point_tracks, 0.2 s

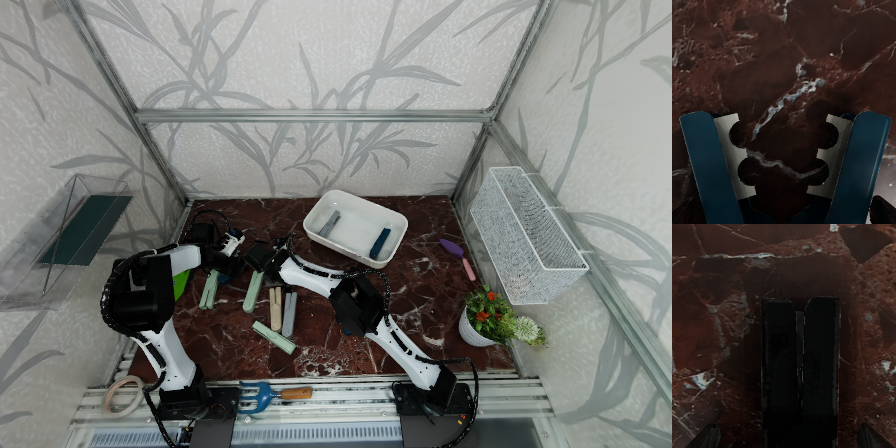R -173 173 977, -5 19 98, 99 -10 7, 71. L -355 140 1000, 21 24 95, 89 35 -28, 91. Camera 891, 1 -63 -78
0: (280.5, 273.9, 0.859)
1: (272.2, 276.1, 0.974)
2: (298.7, 273.1, 0.980)
10: (213.9, 259.9, 0.886)
11: (247.6, 270.1, 0.984)
12: (222.7, 257.9, 1.015)

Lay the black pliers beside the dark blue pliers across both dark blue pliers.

0: (281.0, 273.1, 0.862)
1: (278.9, 274.9, 0.978)
2: (293.0, 273.4, 0.981)
10: (214.3, 258.8, 0.888)
11: (247.9, 269.0, 0.987)
12: (222.8, 256.5, 1.017)
